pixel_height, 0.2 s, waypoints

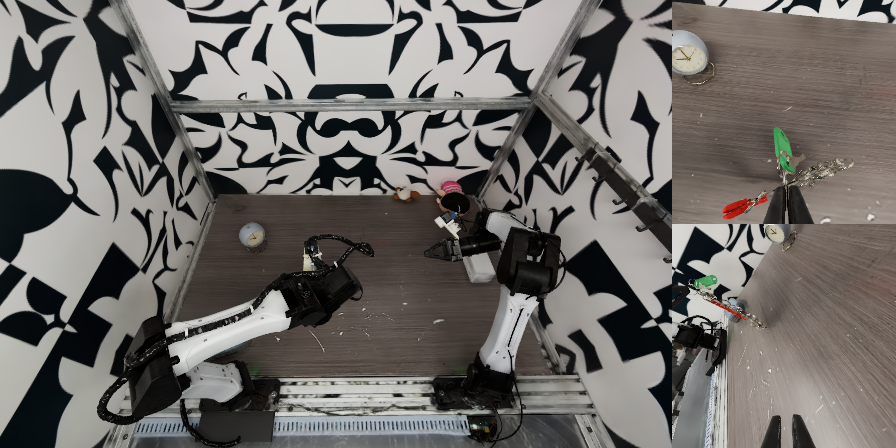R 296 754 486, -94 34 -1, 26 75 61, 9. L -53 674 366, -10 63 77, 99 -1 14, 1. Camera 885, 0 78 62, 100 -1 0

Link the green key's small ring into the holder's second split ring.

R429253131 L311274213512485504499
